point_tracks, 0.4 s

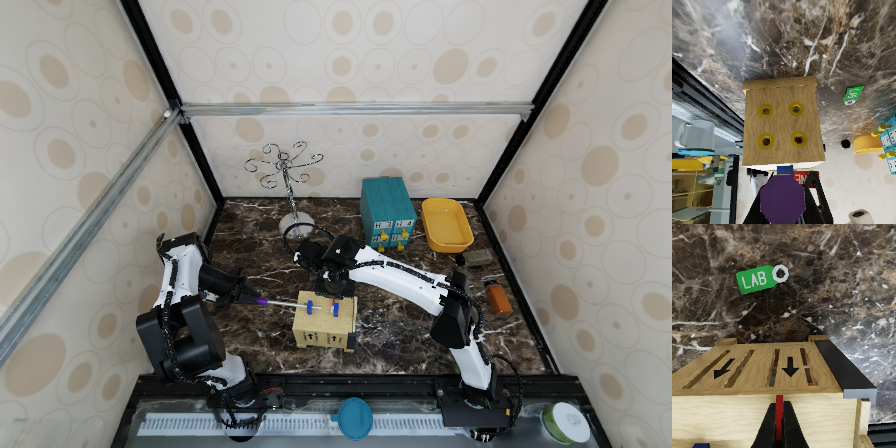R -3 191 783, -2 48 88, 99 14 -6, 4. L -221 203 756, 65 51 56, 11 -79 60, 17. Camera 883, 1 -65 -76
0: (335.8, 278.7, 0.678)
1: (330.9, 291.3, 0.784)
2: (339.2, 292.6, 0.782)
10: (215.1, 281.1, 0.689)
11: (256.6, 292.3, 0.767)
12: (252.6, 305.4, 0.745)

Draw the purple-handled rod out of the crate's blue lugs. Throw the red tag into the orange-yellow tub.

0: (335.8, 278.7, 0.678)
1: (331.5, 291.4, 0.784)
2: (338.5, 292.5, 0.782)
10: (214.7, 279.8, 0.691)
11: (255.1, 293.5, 0.765)
12: (253.0, 300.5, 0.754)
